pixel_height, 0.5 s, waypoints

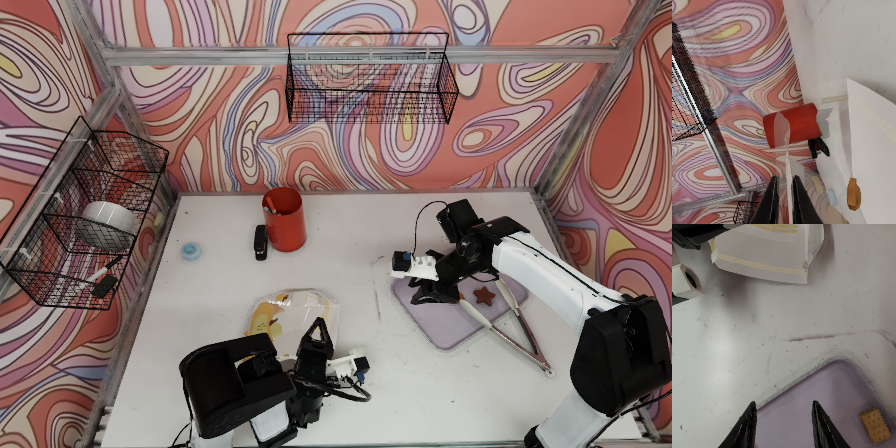R 165 739 419, -52 85 1, 3 1 100, 40. L -41 786 371, 12 11 99, -24 97 -8, 11. Camera 890, -1 77 64, 100 1 0

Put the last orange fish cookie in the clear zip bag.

R415293151500500500499 L318322105501497499489
